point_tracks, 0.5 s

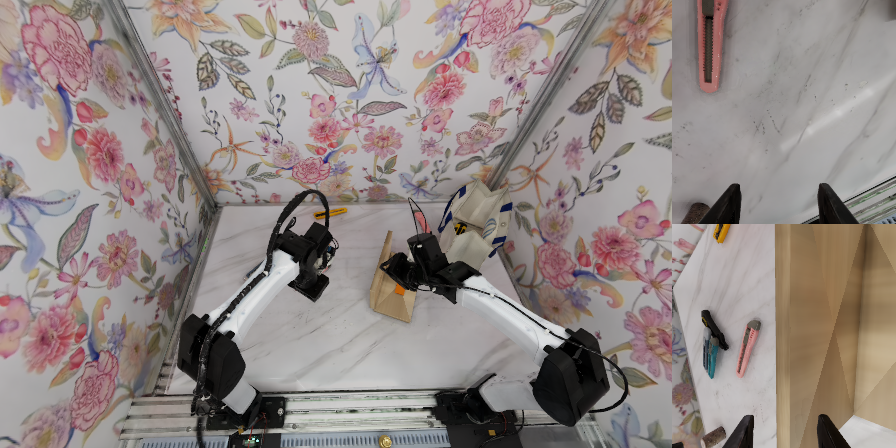R 155 137 838, -47 8 88, 72 62 33, 41. L -71 187 790, 6 56 83, 83 43 -35, 49. Camera 899, 1 -63 -77
0: (417.5, 273.1, 0.733)
1: (381.4, 264.3, 0.828)
2: (394.9, 275.9, 0.848)
10: (304.2, 273.0, 0.690)
11: (320.8, 297.1, 0.778)
12: (301.2, 284.5, 0.802)

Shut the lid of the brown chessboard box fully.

0: (409.7, 272.7, 0.777)
1: (376.6, 264.7, 0.873)
2: (389.3, 275.4, 0.892)
10: (304.2, 273.2, 0.690)
11: (320.7, 297.2, 0.778)
12: (301.2, 284.7, 0.802)
